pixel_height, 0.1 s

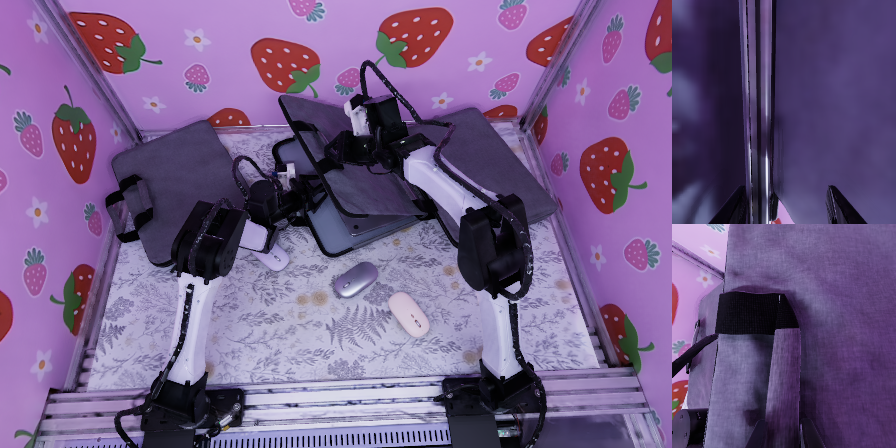R -19 727 608, -70 56 45, 71 62 32, 20. L -40 854 600, 83 5 55, 3 -100 5, 48. Camera 910, -1 87 49, 100 2 0

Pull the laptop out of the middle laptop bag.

R332149185503498500480 L329177085507501497498
